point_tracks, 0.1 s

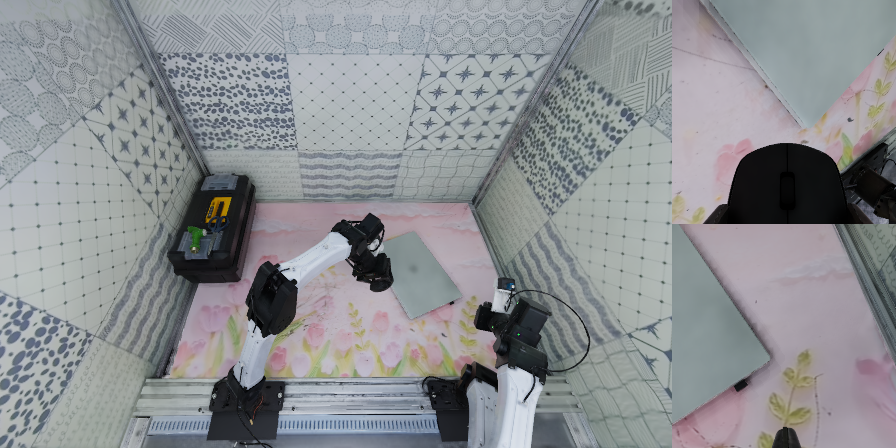R 434 237 788, 17 -17 97, 98 16 -14, 0. L 142 174 849, 54 64 54, 81 -23 -54, 56. Camera 907, 0 -63 -78
0: (504.3, 328.5, 0.672)
1: (482.9, 305.5, 0.790)
2: (490.2, 306.9, 0.787)
10: (362.9, 257.7, 0.784)
11: (393.1, 278.6, 0.828)
12: (371.0, 281.4, 0.870)

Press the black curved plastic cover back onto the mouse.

0: (518.1, 320.4, 0.669)
1: (495.5, 298.2, 0.786)
2: (502.8, 299.9, 0.783)
10: (371.7, 257.3, 0.789)
11: (393.8, 276.4, 0.854)
12: (383.6, 276.1, 0.875)
